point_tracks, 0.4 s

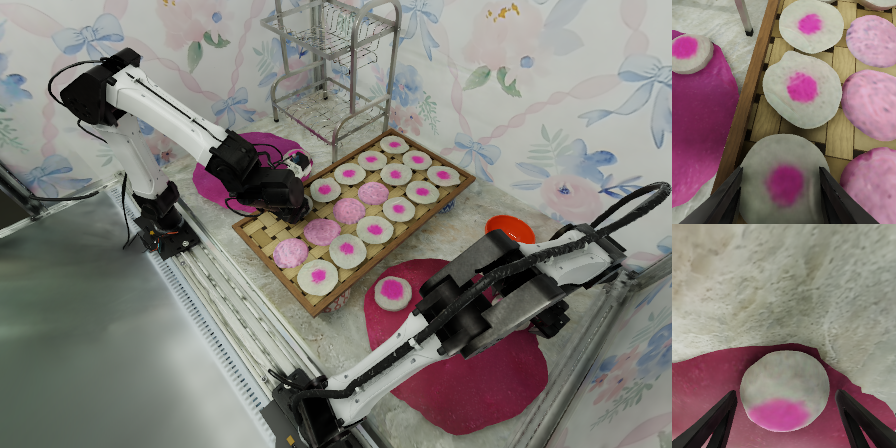R 380 182 674, 0 56 83, 56 69 -46, 93. L -99 -49 788, 38 8 92, 79 49 -37, 65. Camera 672, 0 -62 -79
0: (545.6, 287.6, 0.574)
1: (493.9, 289.1, 0.700)
2: (537.5, 332.1, 0.648)
10: (268.3, 196.6, 0.677)
11: (309.2, 212.6, 0.772)
12: (284.0, 196.7, 0.803)

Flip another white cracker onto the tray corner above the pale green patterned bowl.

0: (545.3, 288.6, 0.578)
1: (493.2, 288.9, 0.703)
2: (535.8, 331.8, 0.653)
10: (270.8, 197.9, 0.678)
11: (309.7, 212.8, 0.775)
12: (287.6, 198.9, 0.803)
